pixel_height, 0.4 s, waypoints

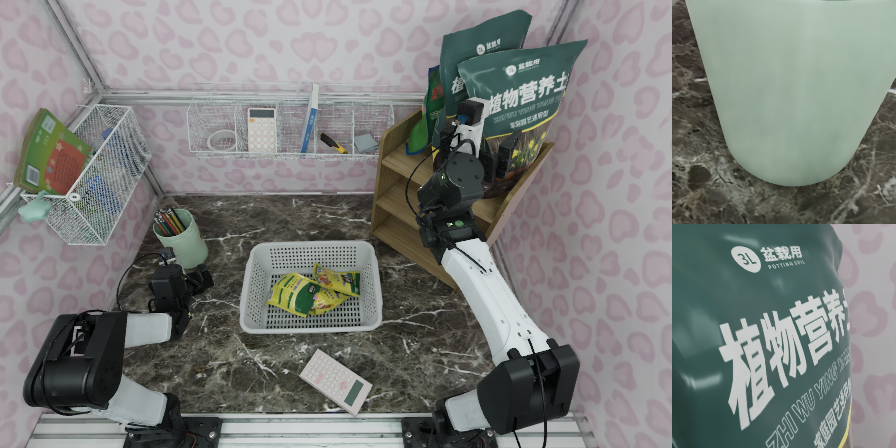R 288 373 529, 65 -26 71, 70 -16 -70, 80. L -422 812 494, -29 47 83, 93 -5 36, 94. Camera 883, 0 77 63, 100 0 0

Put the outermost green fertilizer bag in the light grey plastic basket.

R497121510500498500501 L185272070500500500500
